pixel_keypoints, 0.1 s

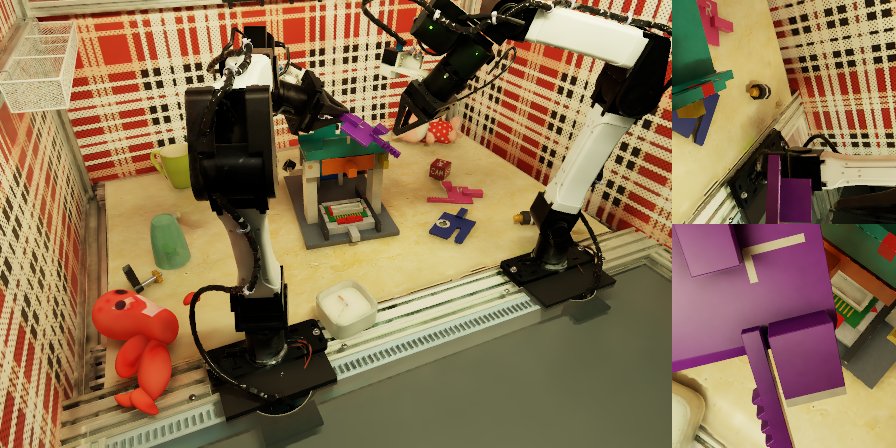R 125 -179 844, -53 55 65, 56 -34 75, 29. L 7 -209 871, 83 9 55, 46 -66 -59, 16. Camera 640, 0 -82 -58

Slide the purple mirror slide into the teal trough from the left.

R612280500562357503572350498 L429316492487321504483335493
